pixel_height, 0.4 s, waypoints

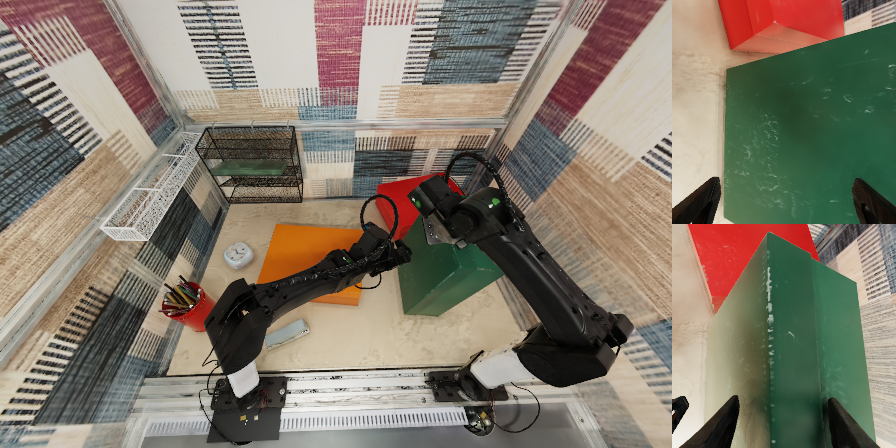R 286 464 366, 42 70 58, 89 -44 -11, 66. L 177 608 359, 70 57 43, 64 -77 -4, 93. Camera 796, -1 78 63, 100 1 0

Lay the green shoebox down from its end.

R470232322485496517506 L401262153491507501500
